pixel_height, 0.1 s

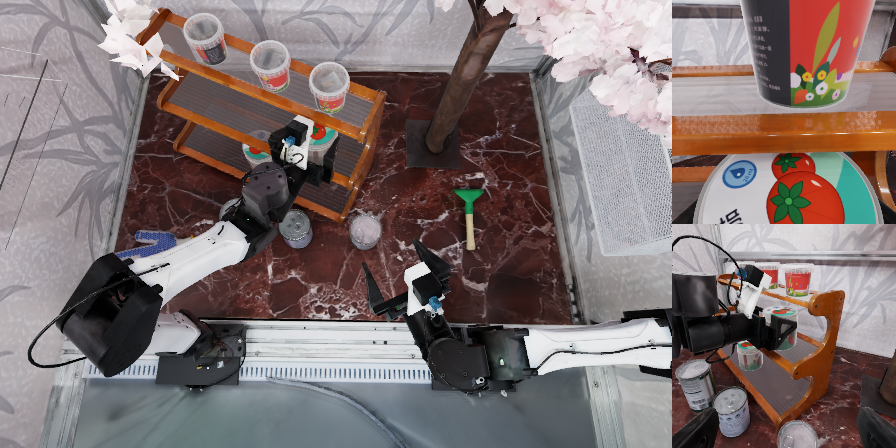R 92 577 118, -41 6 91, 91 -1 41, 92. L -42 621 377, 43 9 90, 90 2 -43, 84. Camera 855, 0 96 29, 100 0 0

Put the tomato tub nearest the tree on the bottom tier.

R393258278500500500501 L306149234499498500459
